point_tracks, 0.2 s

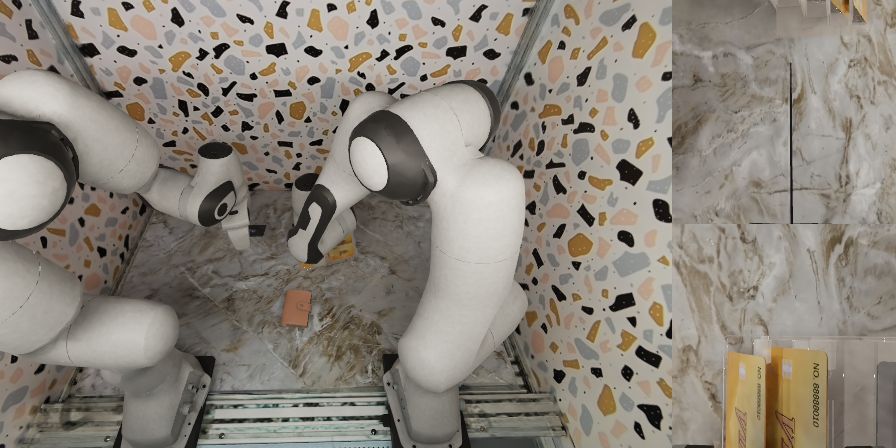R -77 65 972, -5 59 81, -30 -78 55, 51. L -265 12 890, -4 59 80, 29 78 -56, 1. Camera 868, 2 -65 -76
0: (310.2, 222.2, 0.875)
1: (314.0, 254.8, 0.952)
2: (308.0, 235.9, 0.991)
10: (232.6, 200.4, 0.793)
11: (242.5, 231.1, 0.884)
12: (241.6, 225.3, 0.895)

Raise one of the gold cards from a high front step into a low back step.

0: (310.4, 225.1, 0.882)
1: (314.2, 257.1, 0.960)
2: (308.1, 238.4, 0.999)
10: (232.7, 200.4, 0.793)
11: (242.5, 230.9, 0.884)
12: (241.6, 225.4, 0.895)
